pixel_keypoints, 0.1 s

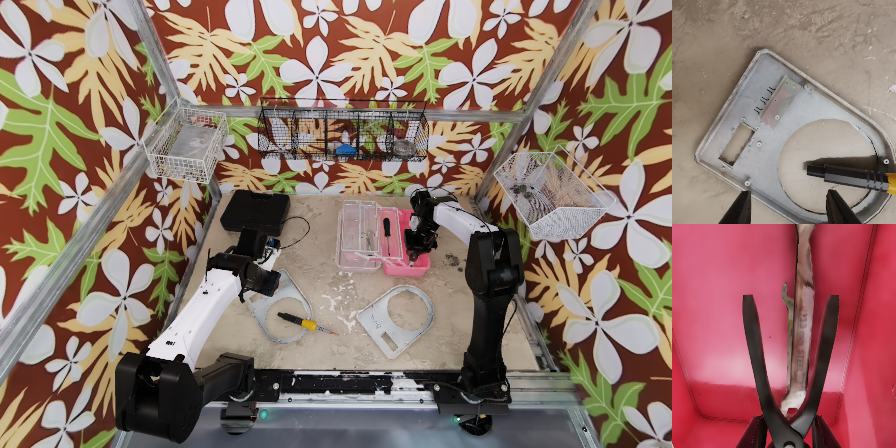R 271 99 960, -10 61 78, 99 10 5, 24. L -197 173 798, 10 35 93, 95 26 -20, 45. Camera 865, 1 -63 -77

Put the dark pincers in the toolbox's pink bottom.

R587517517573547514579548512 L417578500444594499422582501
